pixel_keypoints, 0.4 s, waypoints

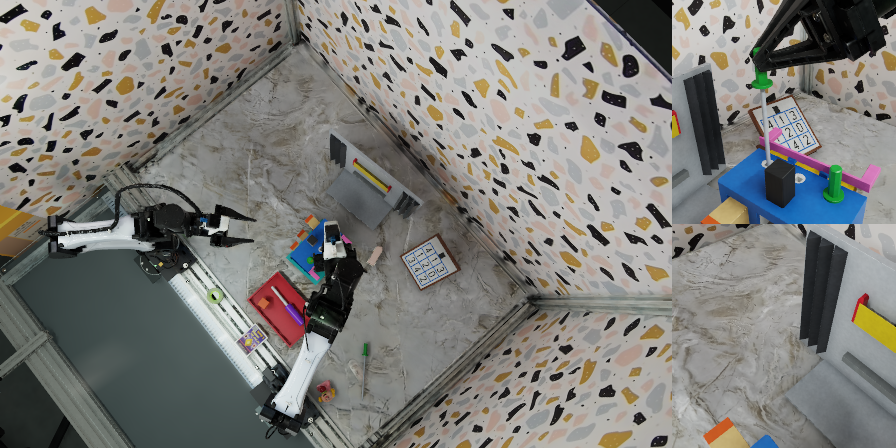R -11 23 1178, -11 -78 61, 99 -12 2, 11. L -216 16 1185, 99 12 4, -11 98 -16, 47. Camera 1508, 0 -16 -99

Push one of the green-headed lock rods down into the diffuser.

R501576506492516504500514503 L367501500413531500417488500
